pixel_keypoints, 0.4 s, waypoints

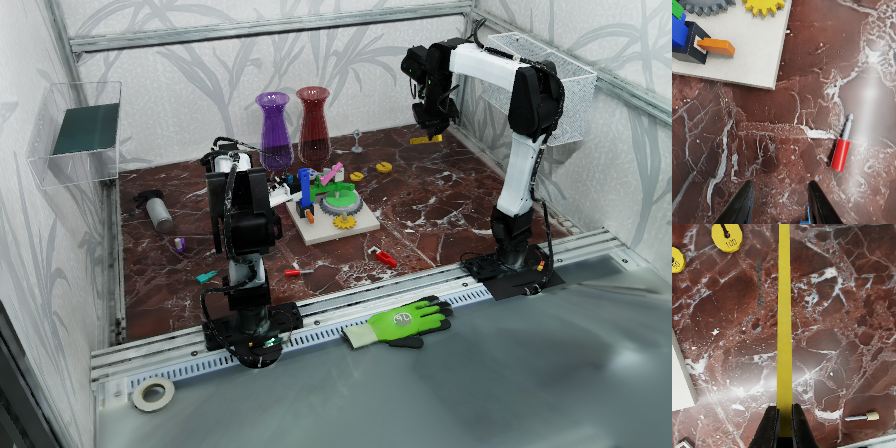R 246 -225 1403, 6 60 80, 98 -17 6, 10. L -142 13 1255, 38 48 79, 51 60 -61, 37. Camera 861, 0 -80 -60

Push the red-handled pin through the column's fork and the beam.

R596296515579357503586355508 L420495509447563485443537498
